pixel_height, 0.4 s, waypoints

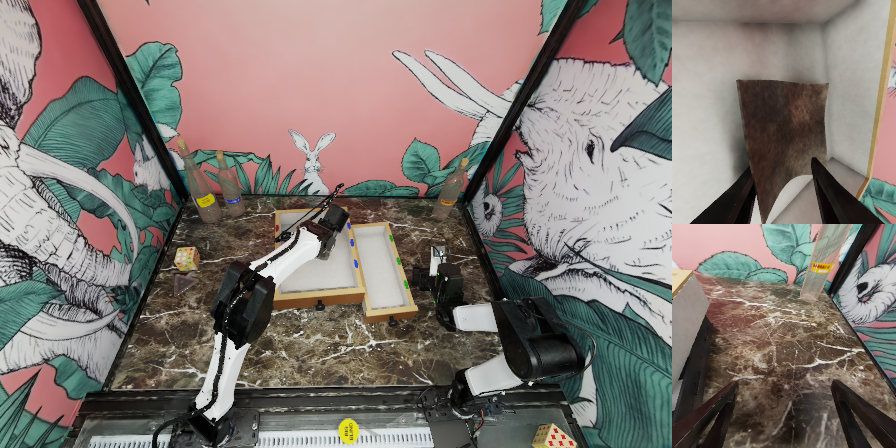R 348 803 504, 11 45 89, 99 -13 -5, 94. L -21 768 562, -11 81 57, 13 -56 82, 52. Camera 869, 4 77 64, 100 -5 0

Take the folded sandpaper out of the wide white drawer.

R431267066 L318242106500500500499
